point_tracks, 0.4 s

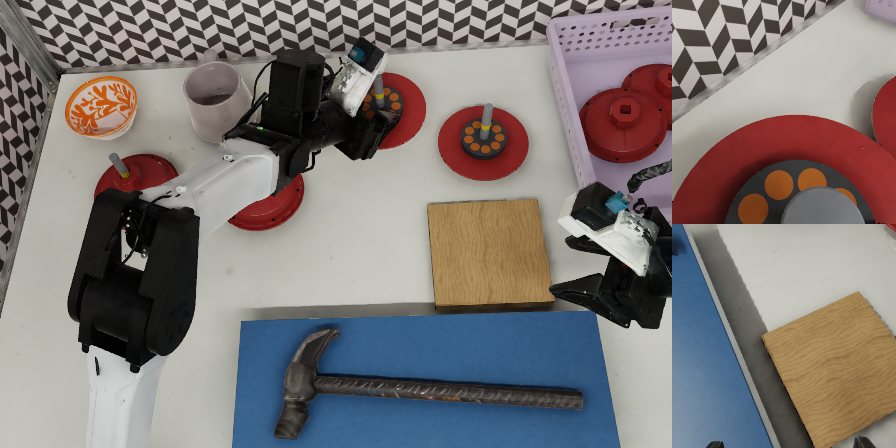R 246 45 710, -64 5 77, 42 -81 40, 54. L 55 -163 954, 64 -31 70, 70 60 -37, 64. Camera 847, -10 -46 -88
0: (691.5, 267.4, 0.617)
1: (561.8, 297.4, 0.695)
2: (581.9, 238.3, 0.724)
10: (318.8, 126.2, 0.870)
11: (397.2, 124.4, 0.938)
12: (353.8, 92.1, 0.969)

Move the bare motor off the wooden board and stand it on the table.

0: (671.5, 308.2, 0.600)
1: (542.6, 355.5, 0.663)
2: (547.7, 286.6, 0.697)
10: (318.9, 140.8, 0.891)
11: (383.1, 132.4, 0.971)
12: (361.2, 116.7, 0.987)
